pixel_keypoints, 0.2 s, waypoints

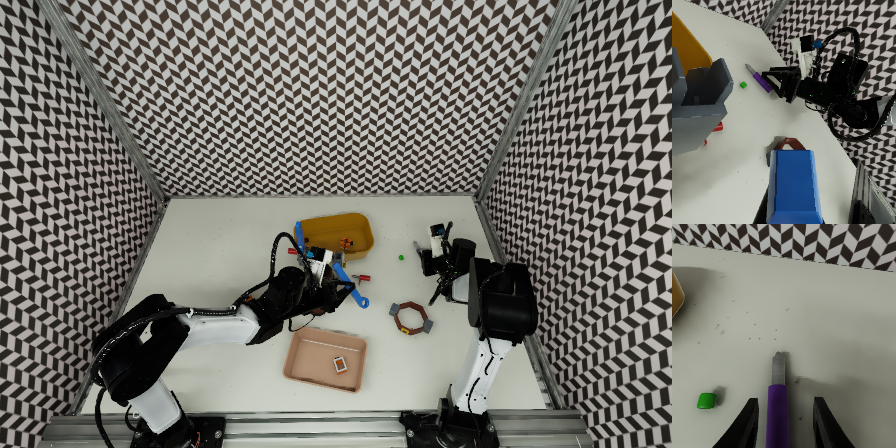R 278 80 1027, -21 -35 91, 97 -22 14, 36. L 31 153 830, 84 -17 51, 52 0 -86, 12. Camera 892, -1 -63 -77

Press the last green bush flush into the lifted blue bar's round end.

R604563471574540473594533475 L470621524513600528509598515
